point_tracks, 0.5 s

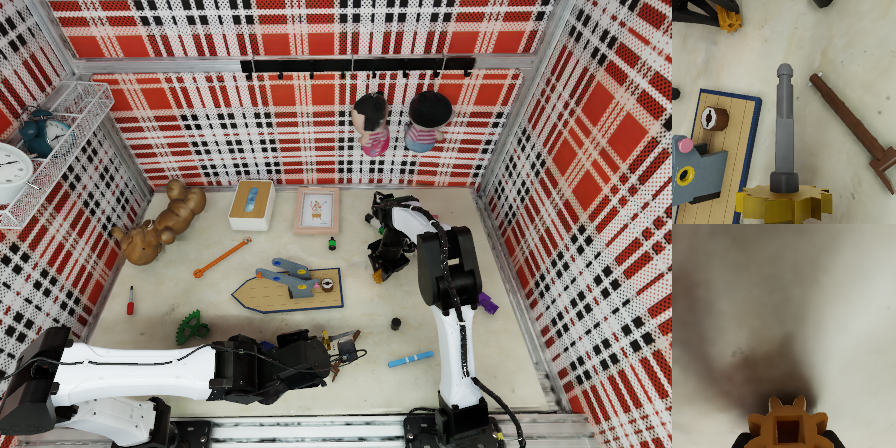R 127 140 995, -15 73 67, 60 60 -53, 30. L -37 248 730, 39 -1 92, 25 96 -9, 14. Camera 879, -1 -64 -77
0: (392.0, 244.5, 0.915)
1: (375.4, 268.1, 1.008)
2: (387.2, 280.2, 0.982)
10: (288.2, 367.5, 0.619)
11: (320.0, 353.2, 0.728)
12: (315.9, 336.7, 0.731)

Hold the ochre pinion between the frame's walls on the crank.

0: (391.7, 237.8, 0.887)
1: (377.1, 266.6, 0.970)
2: (382.3, 271.4, 0.961)
10: (267.2, 365.4, 0.618)
11: (301.6, 348.1, 0.728)
12: (296.8, 339.3, 0.732)
